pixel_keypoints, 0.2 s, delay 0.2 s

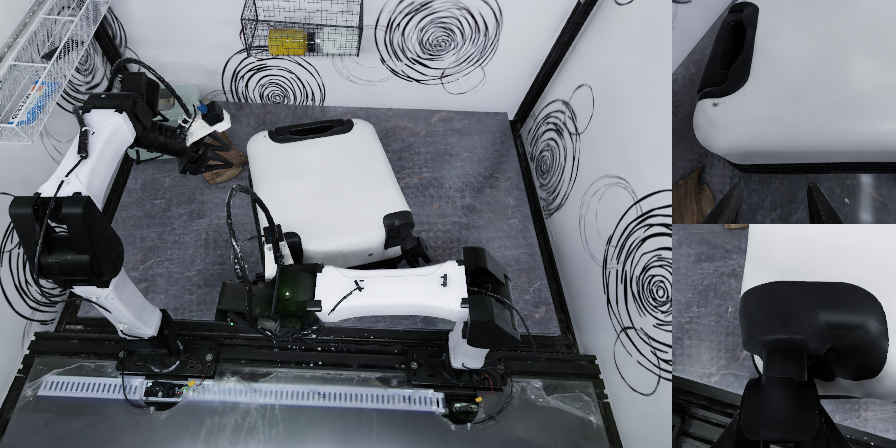R -100 103 751, -17 -16 97, 97 -19 13, 42. L -229 -142 826, 77 15 63, 23 85 -48, 43. Camera 894, 2 -51 -86

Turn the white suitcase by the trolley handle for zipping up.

R440614496421572489451567492 L352344517410389515405355520
